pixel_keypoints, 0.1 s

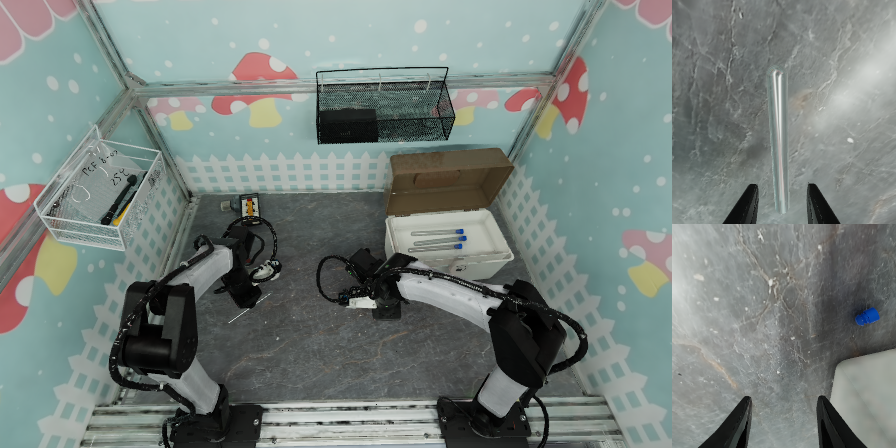R 130 214 851, 12 43 90, 2 -90 43, 41. L -242 210 893, 1 63 78, 63 60 -49, 34. Camera 884, -1 -62 -78

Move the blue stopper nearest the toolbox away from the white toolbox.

R544585537550622525546594526 L402581499417623501409605497
